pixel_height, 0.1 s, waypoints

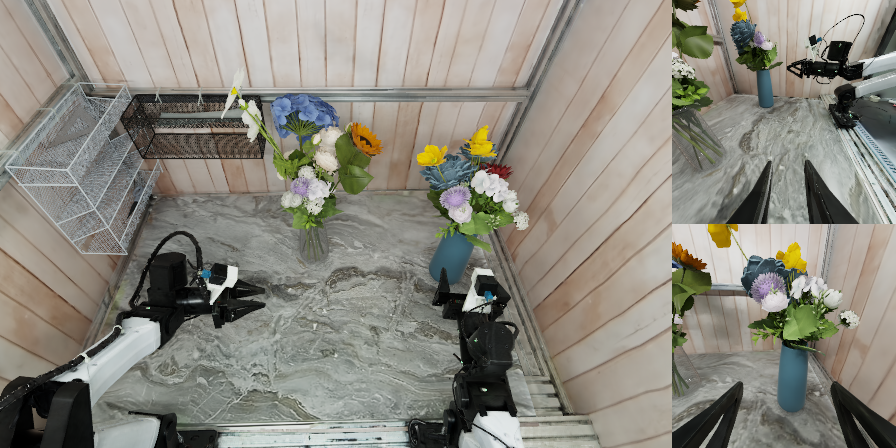R 280 660 398, 10 -4 99, 99 -2 -10, 93. L -162 693 362, 98 14 13, 13 -1 -99, 30. Camera 901, 0 77 63, 100 0 0

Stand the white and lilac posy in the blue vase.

R464278245494485503501 L259297208500500499499
